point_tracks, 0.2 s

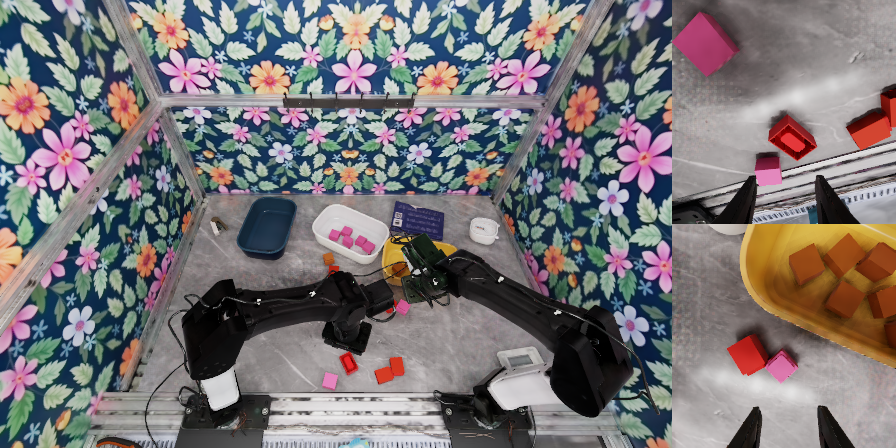R 209 182 847, -8 36 93, 98 -16 14, 40. L 27 302 776, 3 70 72, 94 22 -25, 45. Camera 875, 0 -65 -76
0: (429.7, 283.4, 0.735)
1: (403.3, 293.9, 0.842)
2: (424.4, 289.7, 0.851)
10: (347.0, 323.4, 0.690)
11: (359.7, 350.7, 0.768)
12: (334.6, 342.1, 0.784)

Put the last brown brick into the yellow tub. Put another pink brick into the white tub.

0: (411.9, 273.9, 0.753)
1: (387.7, 281.6, 0.864)
2: (408.3, 278.1, 0.872)
10: (335.4, 335.5, 0.676)
11: (347.2, 365.4, 0.749)
12: (320.9, 358.3, 0.760)
